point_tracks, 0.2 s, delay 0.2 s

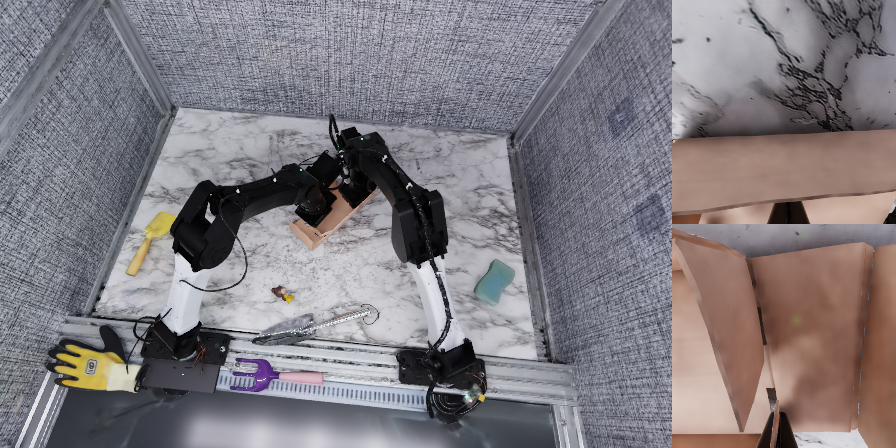R 63 -60 1030, 0 46 89, 81 -52 28, 1. L -38 -27 1022, 18 27 95, 65 -76 9, 0. Camera 915, 2 -46 -89
0: (360.9, 178.9, 0.924)
1: (355.3, 204.9, 1.027)
2: (361.0, 201.2, 1.033)
10: (312.5, 200.4, 0.908)
11: (325.0, 211.7, 1.022)
12: (320.4, 217.0, 1.021)

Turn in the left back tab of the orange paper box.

0: (361.4, 178.6, 0.924)
1: (354.5, 205.7, 1.026)
2: (363.0, 200.2, 1.034)
10: (310.9, 209.2, 0.929)
11: (320.0, 222.9, 1.042)
12: (315.4, 227.9, 1.038)
